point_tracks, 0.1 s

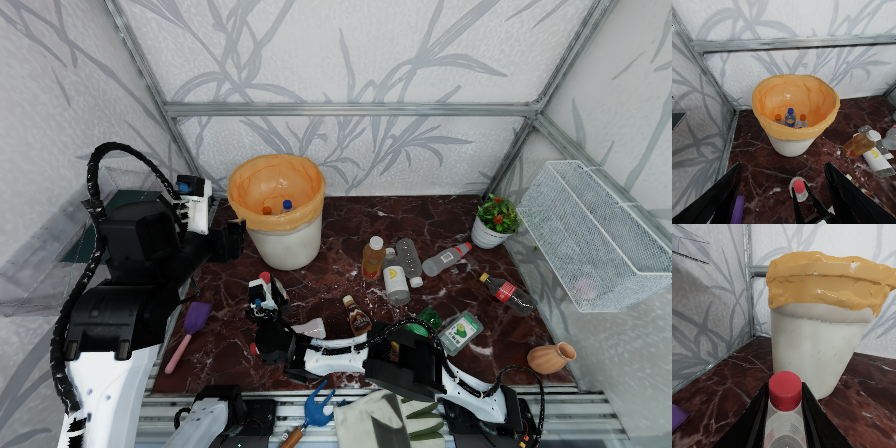R -183 150 692, -27 -78 57, 96 -25 12, 29. L -225 -2 521, 9 -42 90, 99 8 -6, 80. Camera 795, 0 -64 -77
0: (271.8, 327.5, 0.624)
1: (256.4, 284.1, 0.689)
2: (275.1, 279.0, 0.695)
10: (184.9, 255.3, 0.413)
11: (246.5, 224.9, 0.518)
12: (197.2, 220.9, 0.524)

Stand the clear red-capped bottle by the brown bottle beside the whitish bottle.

0: (269.2, 326.8, 0.615)
1: (259.4, 280.3, 0.677)
2: (267.3, 278.5, 0.681)
10: (184.9, 255.3, 0.413)
11: (246.6, 224.9, 0.518)
12: (197.2, 220.9, 0.524)
